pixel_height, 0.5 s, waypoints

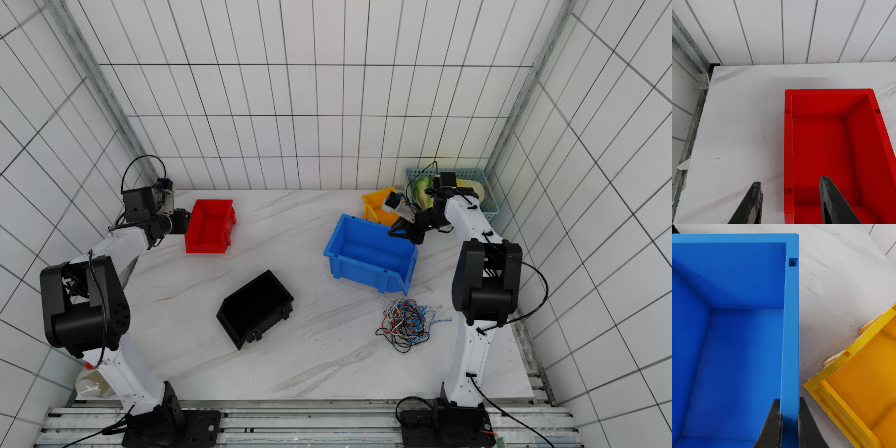R 163 745 575, -67 71 22, 34 3 94, 12. L -450 741 625, 0 64 77, 100 0 0, 40. Camera 878, 0 78 63, 100 0 0

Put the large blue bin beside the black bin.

R357223133500564499488 L195219134500500500501
